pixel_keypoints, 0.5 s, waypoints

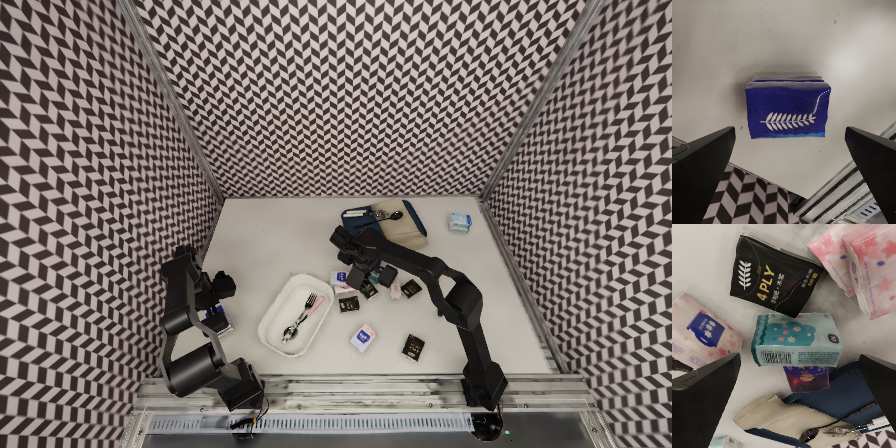R 110 151 910, 20 37 91, -82 -43 36, 86. L -360 261 803, -6 67 74, 56 64 -53, 79. Camera 878, -1 -63 -78

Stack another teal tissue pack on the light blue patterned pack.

R530558541547583537520560535 L365604500384656497373611503
